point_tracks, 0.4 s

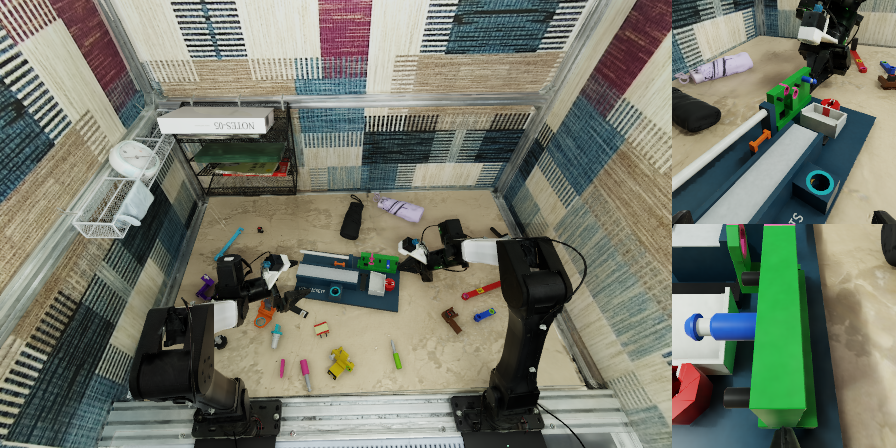R 202 136 961, -80 27 53, 17 -75 64, 0. L -100 145 835, 89 -19 42, 42 71 -57, 89. Camera 863, -1 -63 -78
0: (438.7, 259.5, 0.898)
1: (400.9, 270.5, 0.955)
2: (401.1, 265.1, 0.967)
10: (254.6, 289.7, 0.785)
11: (306.2, 294.4, 0.804)
12: (292.1, 261.7, 0.866)

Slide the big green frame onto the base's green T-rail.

0: (436.0, 258.8, 0.897)
1: (398.2, 269.8, 0.954)
2: (398.4, 264.3, 0.967)
10: (254.7, 289.7, 0.784)
11: (306.3, 294.5, 0.804)
12: (292.2, 261.8, 0.866)
